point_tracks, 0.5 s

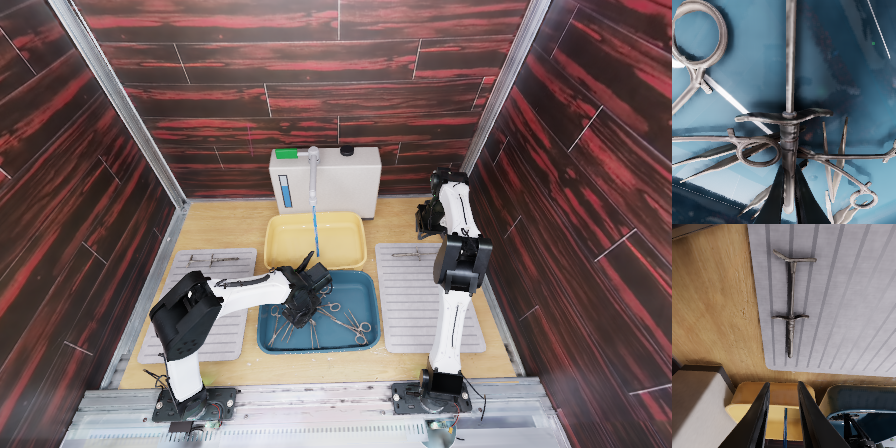R 278 32 963, -16 59 80, 1 81 -59, 27. L -91 285 890, 6 58 81, 64 -65 41, 10. Camera 894, 0 -63 -77
0: (435.4, 211.1, 0.868)
1: (418.6, 227.8, 0.977)
2: (421.1, 239.4, 0.949)
10: (299.8, 302.7, 0.793)
11: (309.6, 313.0, 0.896)
12: (302.9, 320.6, 0.884)

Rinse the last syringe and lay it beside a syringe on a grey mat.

0: (434.9, 211.8, 0.871)
1: (418.2, 228.7, 0.980)
2: (420.8, 240.4, 0.951)
10: (296.1, 291.3, 0.737)
11: (306.5, 304.5, 0.840)
12: (301.8, 309.8, 0.832)
